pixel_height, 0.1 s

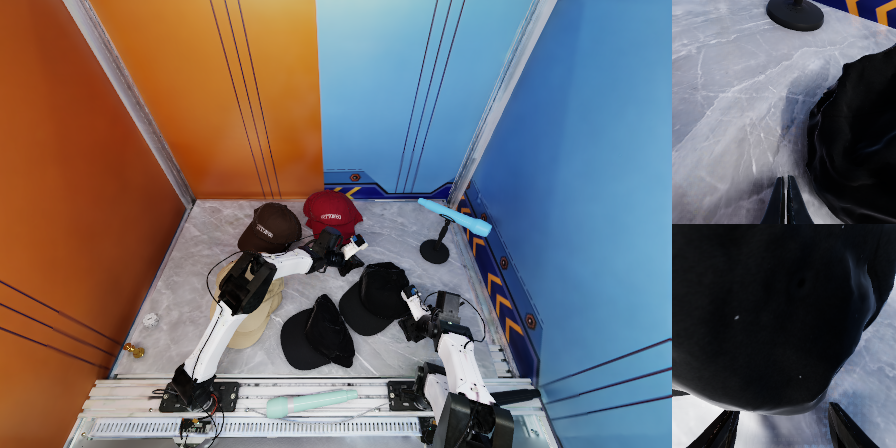R 231 861 341, -26 82 51, 90 0 44, 62. L 87 868 549, 82 55 17, 30 -15 -94, 4. Camera 891, 0 76 65, 100 0 0

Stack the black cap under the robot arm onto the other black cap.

R410318031501499500499 L360266011499499503499
